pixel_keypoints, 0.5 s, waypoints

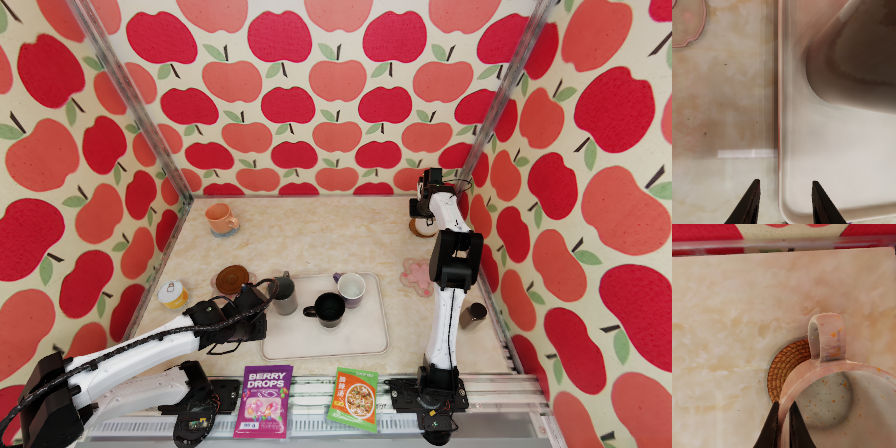R 311 -40 1048, 5 19 98, 100 2 -5, 9. L -221 298 795, 13 37 92, 99 -15 -8, 36. Camera 868, 1 -64 -77

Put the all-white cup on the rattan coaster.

R590473505578484504583484506 L404654500
